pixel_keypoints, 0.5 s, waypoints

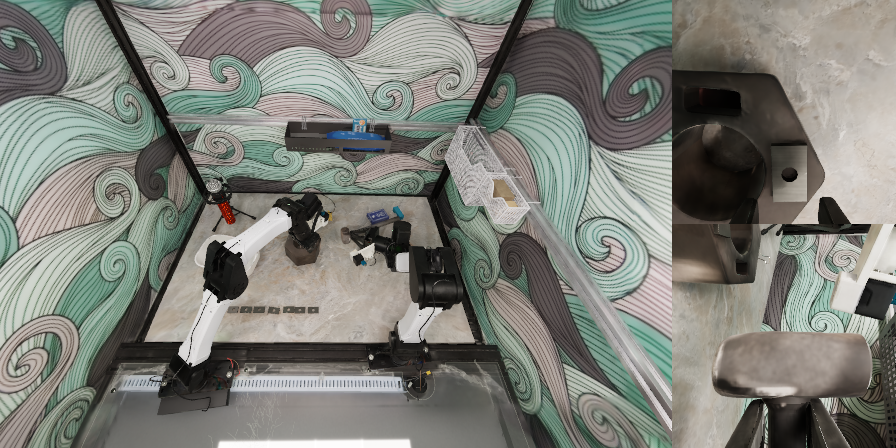R 66 42 912, -86 -27 43, -12 -72 -68, 20. L -100 76 930, 14 49 86, 73 54 -42, 34. Camera 882, 3 -63 -77

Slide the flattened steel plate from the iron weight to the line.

R549531498518520488518514503 L466510505478537507470527502
